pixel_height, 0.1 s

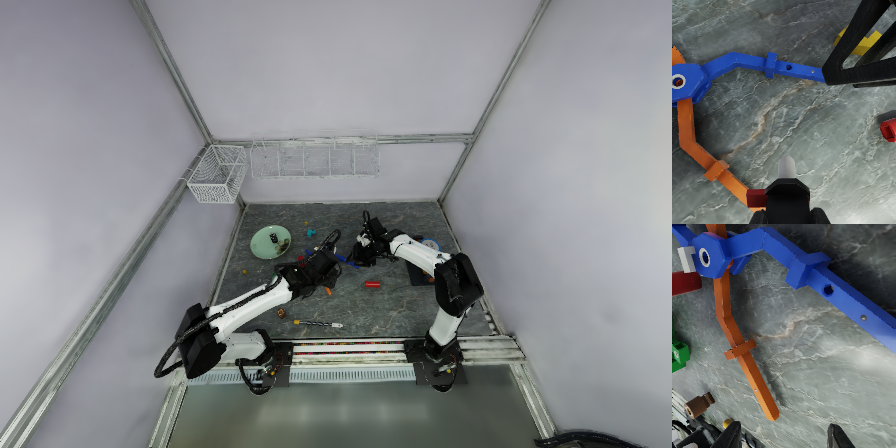R 58 786 424, -61 79 3, 79 61 -10, 40. L -32 733 351, 29 80 53, 92 -9 -37, 19. Camera 889, -1 78 62, 100 1 0

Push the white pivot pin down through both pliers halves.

R350257097531484504501 L324274143477478503481
